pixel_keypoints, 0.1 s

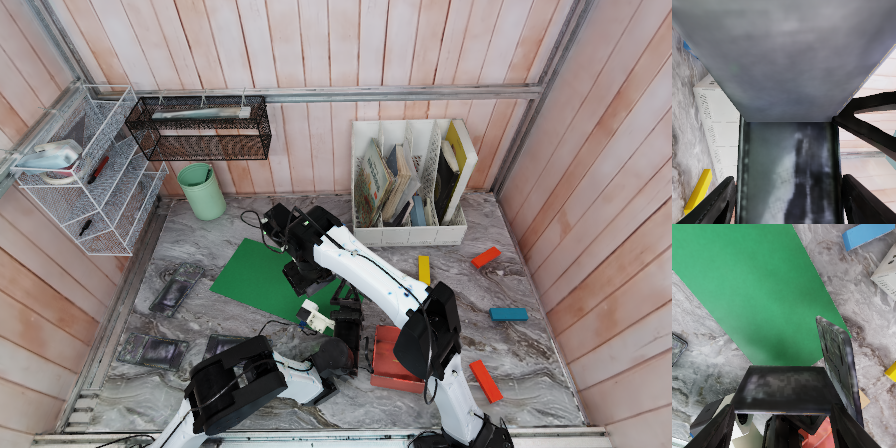R -46 119 807, 3 41 91, 82 -54 21, 65. L 33 146 829, 9 -86 51, -14 -52 -85, 75. Camera 889, -2 -63 -78

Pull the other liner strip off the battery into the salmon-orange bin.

R475554501468590504491566497 L510672499512583507516601490
